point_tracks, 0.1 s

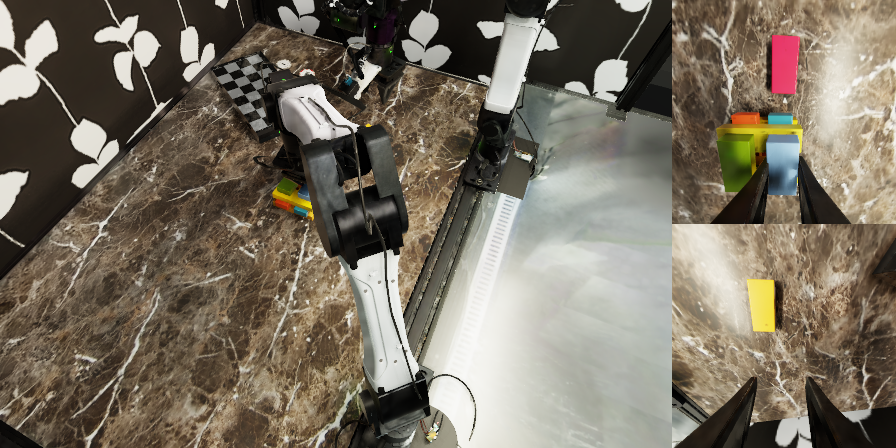R 89 -296 999, 0 56 83, -76 -54 37, 50. L -49 -79 865, 8 43 90, 90 35 -25, 28. Camera 740, 0 -56 -83
0: (379.6, 45.8, 0.899)
1: (387.9, 99.9, 0.986)
2: (363.5, 86.7, 1.011)
10: (301.8, 148.0, 0.757)
11: (321.7, 187.8, 0.860)
12: (300.2, 179.8, 0.871)

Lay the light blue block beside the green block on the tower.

0: (379.6, 45.9, 0.899)
1: (388.1, 100.0, 0.986)
2: (363.4, 86.8, 1.012)
10: (301.2, 149.5, 0.757)
11: (324.7, 190.5, 0.857)
12: (296.3, 179.9, 0.873)
